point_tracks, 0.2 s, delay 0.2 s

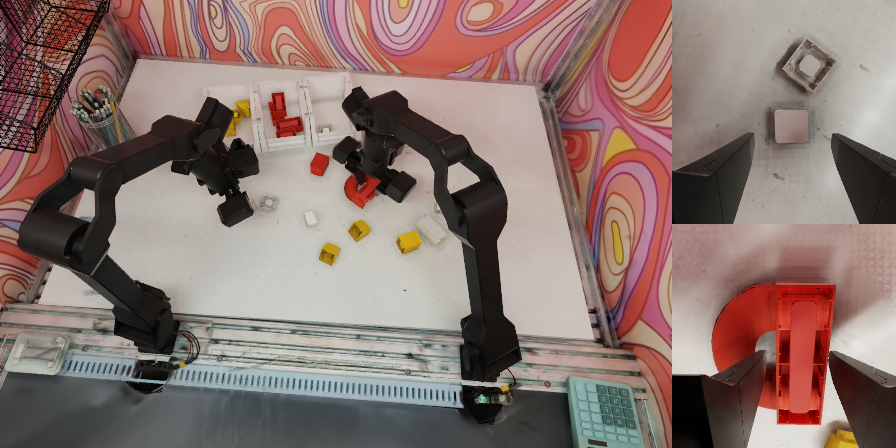R 77 -84 940, -2 47 88, 77 57 -29, 42. L -208 -57 888, 22 36 91, 42 80 -42, 50. Camera 811, 2 -47 -88
0: (375.7, 154.2, 0.835)
1: (359.3, 179.8, 0.949)
2: (380.8, 194.6, 0.931)
10: (211.5, 170.8, 0.780)
11: (244.6, 210.3, 0.874)
12: (234.2, 184.9, 0.903)

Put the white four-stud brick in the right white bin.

0: (375.7, 154.2, 0.835)
1: (359.1, 179.6, 0.949)
2: (381.0, 194.7, 0.931)
10: (218.9, 179.4, 0.810)
11: (249.9, 216.3, 0.904)
12: (239.7, 192.4, 0.933)
